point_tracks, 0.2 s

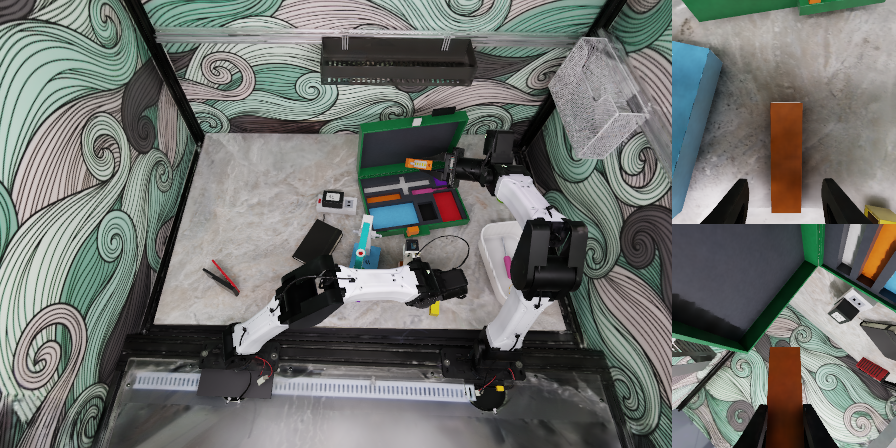R 237 -157 945, -84 -19 51, -9 98 20, 24. L 191 153 964, 2 -1 100, 100 0 -2, 49. Camera 956, -1 -51 -86
0: (471.8, 169.7, 0.884)
1: (426.3, 156.5, 0.940)
2: (423.9, 173.1, 0.949)
10: (415.4, 289.3, 0.844)
11: (419.1, 280.6, 0.964)
12: (393.5, 280.5, 0.965)

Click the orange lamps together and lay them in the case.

0: (471.8, 169.7, 0.884)
1: (425.9, 158.9, 0.942)
2: (424.2, 170.7, 0.948)
10: (414.8, 288.7, 0.855)
11: (418.9, 279.8, 0.974)
12: (393.3, 279.8, 0.975)
